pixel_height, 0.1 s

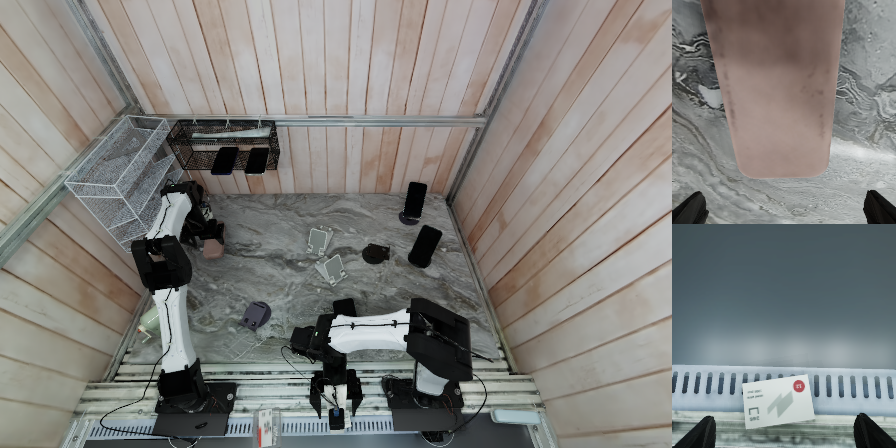R 4 817 85, 4 76 -65, -100 1 -5, 78. L -453 816 587, 0 100 -2, 99 0 15, 90. Camera 888, 0 77 64, 100 0 0

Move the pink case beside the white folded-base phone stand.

R337411071500500500501 L211243048502496500500
